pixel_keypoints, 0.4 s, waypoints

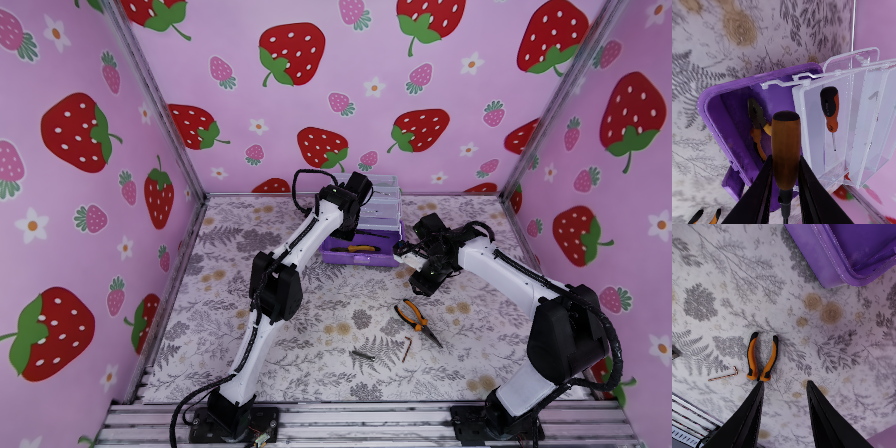R 231 165 864, -10 53 84, 68 -58 45, 45. L 29 16 964, 4 26 96, 27 -93 24, 24. Camera 880, -1 -64 -77

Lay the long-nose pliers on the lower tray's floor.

R607591469583632469600606470 L508488494510500493509509499
